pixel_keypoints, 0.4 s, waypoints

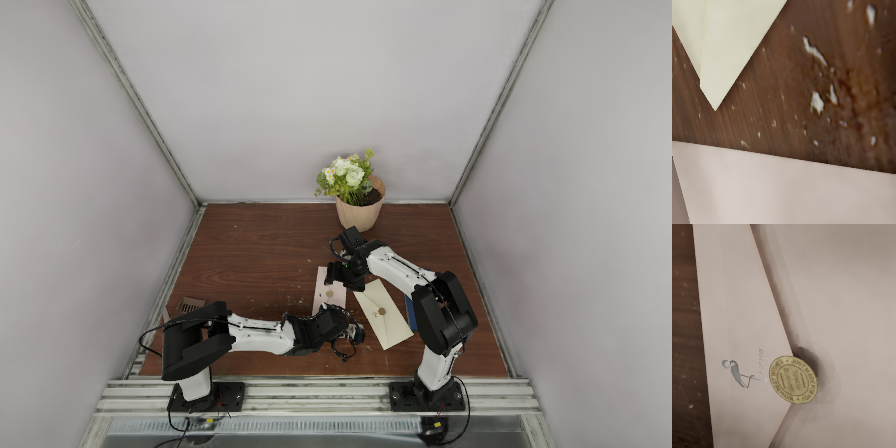R 7 201 895, -40 55 74, 92 29 28, 79. L 2 287 877, 34 -8 94, -23 96 17, 0. Camera 903, -1 -63 -77

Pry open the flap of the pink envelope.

R512567512480584505509597510
